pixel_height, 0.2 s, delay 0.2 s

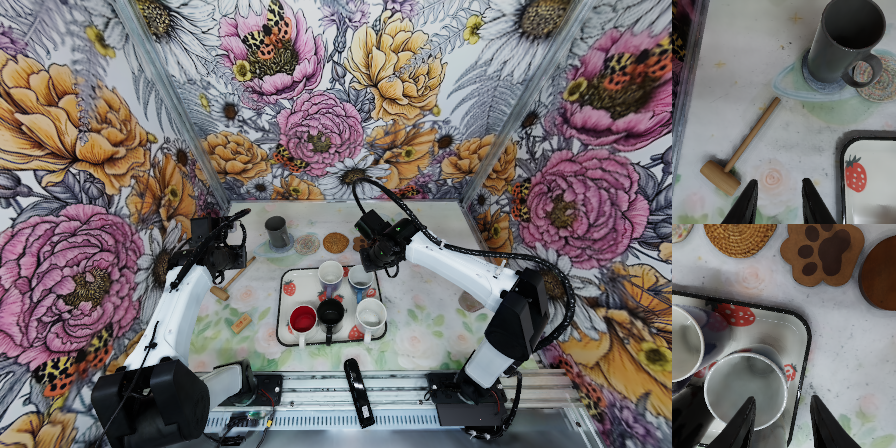R 118 640 379, -8 95 30, 97 1 24, 41. L -303 613 387, -5 82 57, 100 0 9, 31. Camera 794, 0 76 65, 100 0 0

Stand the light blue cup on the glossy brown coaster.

R373266146498501497499 L238257181500500500501
